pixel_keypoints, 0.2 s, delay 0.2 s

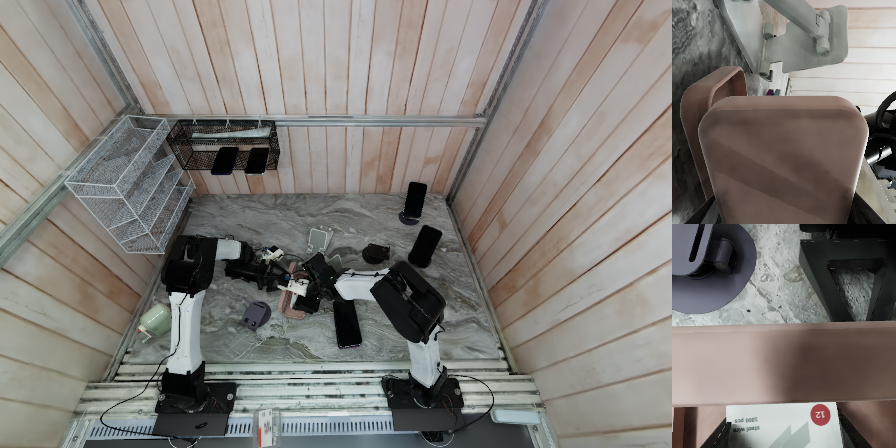R -124 247 918, -62 41 67, 19 -75 63, 55. L -165 185 928, 98 21 -2, 11 -63 -76, 67. Camera 888, 0 -64 -77

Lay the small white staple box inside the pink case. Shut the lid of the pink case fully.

R483598500458631496465595504 L416572500450574504451591496
